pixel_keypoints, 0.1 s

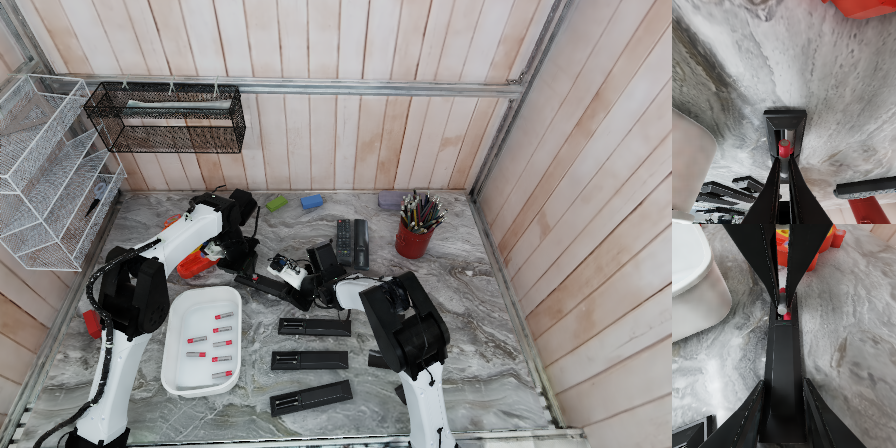R -133 170 971, -73 17 66, 37 -72 60, 40. L -225 128 975, 16 67 73, 37 -72 59, 9. Camera 879, 3 -64 -77

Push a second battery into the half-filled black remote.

R481593500445609504453586496 L399534509416572504412582509
